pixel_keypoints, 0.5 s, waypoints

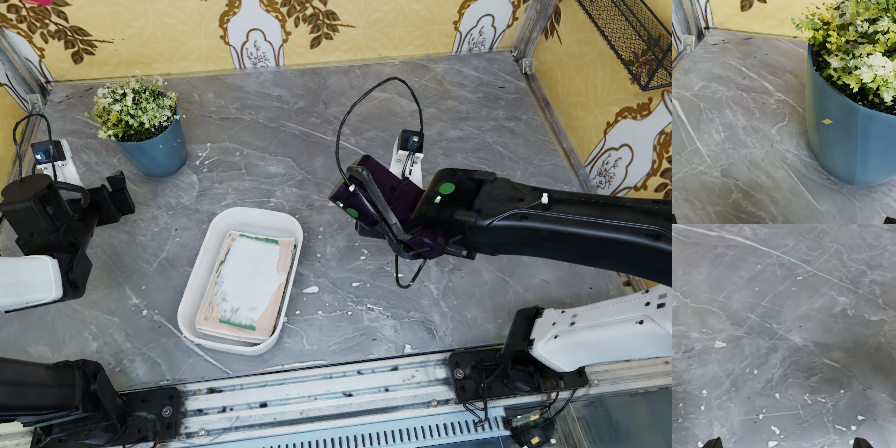R 82 -26 665, -2 -20 98, 99 14 5, 60. L -415 -69 728, -23 -58 78, 97 -22 12, 94. Camera 702, 0 -52 -86

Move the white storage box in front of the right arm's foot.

R455548405432555424484571421
